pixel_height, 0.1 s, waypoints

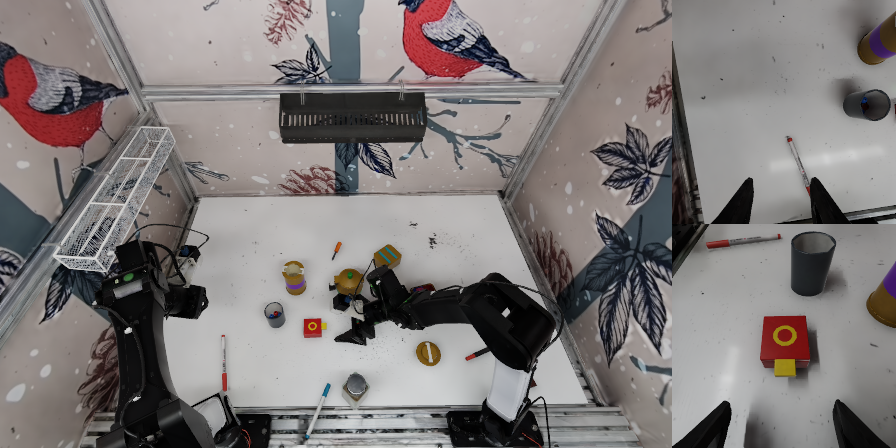R 2 850 357, -82 57 -5, -3 4 100, 71. L -327 696 346, 7 92 38, 99 -2 -14, 40. Camera 883, -1 77 64, 100 1 0

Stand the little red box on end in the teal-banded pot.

R337322044503499505501 L196297192505501501501
